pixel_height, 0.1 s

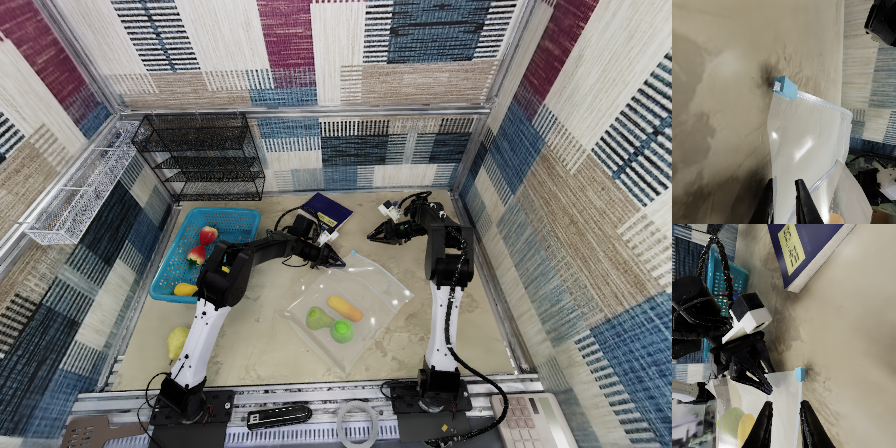R 107 813 579, -89 44 7, 45 85 27, 20. L -3 864 502, 87 45 -18, 41 -89 -20, 14. Camera 883, -2 79 62, 100 2 0

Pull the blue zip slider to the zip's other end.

R382228112521512497501 L344265021500488500496
